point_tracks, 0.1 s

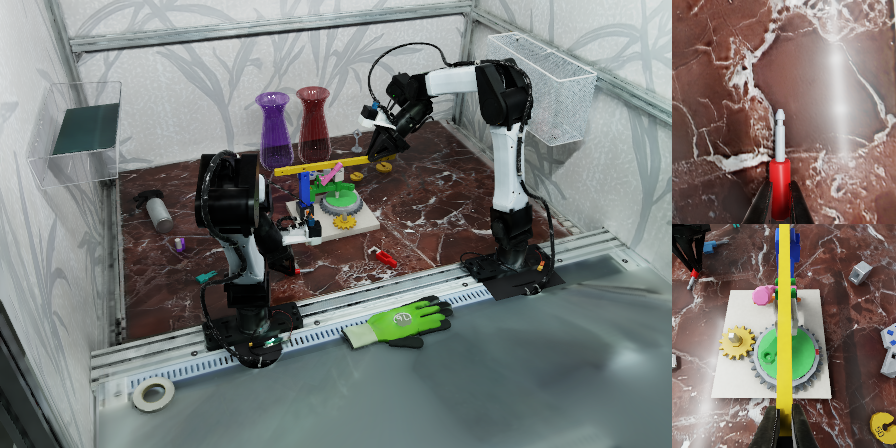R 91 -175 1422, -70 69 18, -35 -55 76, 10. L -107 104 1271, 39 68 62, 23 58 -78, 12. Camera 861, 0 -80 -60
0: (404.5, 122.3, 1.400)
1: (373.5, 158.8, 1.411)
2: (368.8, 153.5, 1.433)
10: (265.0, 234.7, 1.196)
11: (290.8, 273.8, 1.258)
12: (288.5, 264.8, 1.283)

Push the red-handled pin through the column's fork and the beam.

0: (404.5, 122.3, 1.400)
1: (372.7, 157.9, 1.415)
2: (369.6, 154.4, 1.430)
10: (265.1, 216.7, 1.179)
11: (289.9, 255.1, 1.249)
12: (287.7, 249.8, 1.264)
